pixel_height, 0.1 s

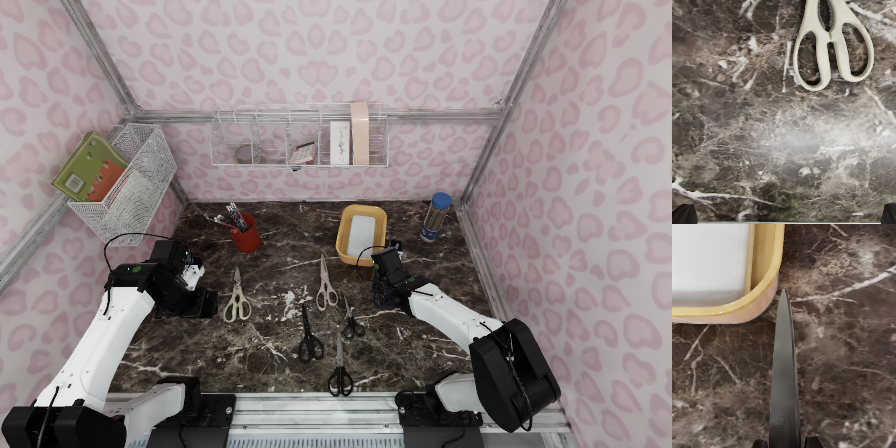R 142 784 438, 1 79 61, 99 10 -14, 14. L -363 718 310, 0 99 16, 100 0 1, 85. Camera 885, -1 77 64, 100 1 0

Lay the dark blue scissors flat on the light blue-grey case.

R381257134515502504486 L197311167500500500501
